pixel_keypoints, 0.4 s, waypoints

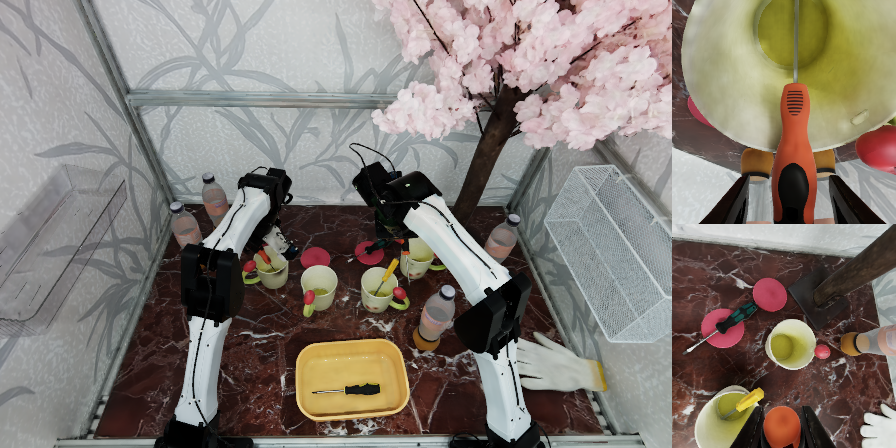R 160 12 861, 29 18 94, 95 -11 -28, 25. L -222 51 980, -36 50 79, -47 63 -62, 58. Camera 886, 2 -67 -74

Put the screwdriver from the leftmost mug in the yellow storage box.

R543528472543550468552545481 L427495498415536513421525482
